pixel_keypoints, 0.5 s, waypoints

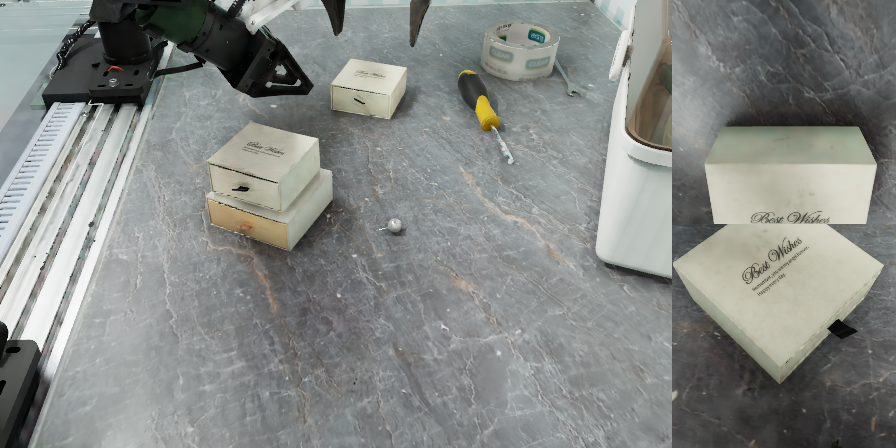R -51 -173 730, 70 27 66, 44 57 -69, 28. L 49 -245 763, -1 77 64, 94 23 -26, 91. Camera 388, -1 -77 -64

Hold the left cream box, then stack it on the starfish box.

R373220503450277502466303497 L544100500583220499496201501
